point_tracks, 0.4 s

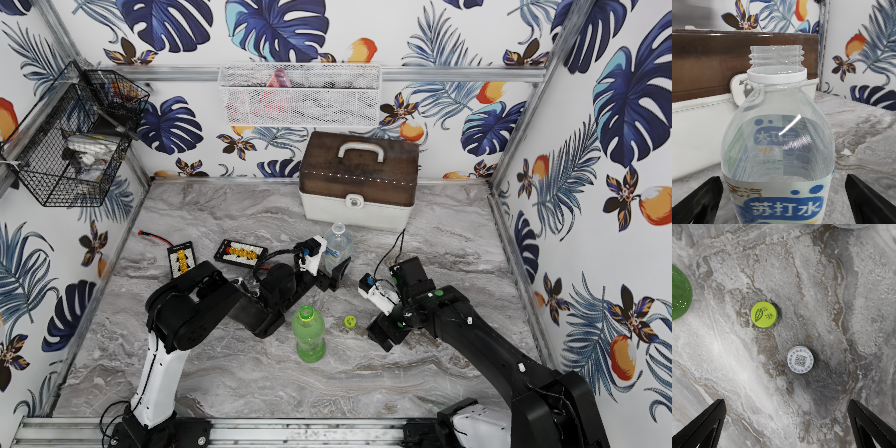R 112 225 851, -32 36 88, 66 -58 47, 91. L -7 70 933, 66 -58 48, 75 52 -41, 91. Camera 885, 0 -62 -78
0: (410.2, 314.1, 0.746)
1: (369.7, 339.2, 0.825)
2: (398.5, 305.2, 0.877)
10: (299.6, 283.0, 0.876)
11: (349.9, 264.2, 0.911)
12: (317.2, 240.1, 0.956)

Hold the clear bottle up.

0: (410.2, 314.2, 0.746)
1: (369.5, 339.4, 0.825)
2: (398.7, 305.1, 0.878)
10: (303.3, 280.6, 0.888)
11: (353.0, 263.0, 0.926)
12: (320.2, 239.2, 0.972)
